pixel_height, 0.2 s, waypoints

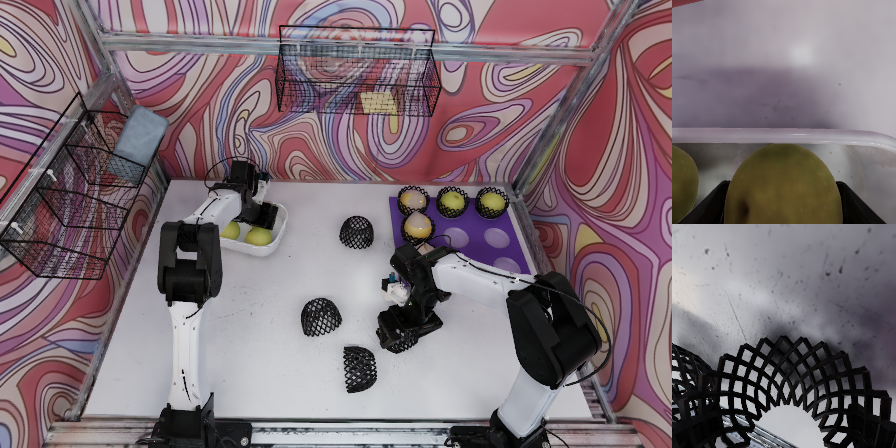R 173 841 331, -22 94 -26, 89 30 35, 89. L -197 846 684, 12 88 45, 97 0 -26, 72. Camera 886, 2 78 62, 100 -3 0

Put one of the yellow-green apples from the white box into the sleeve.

R406332068500500501489 L257214066502501499498
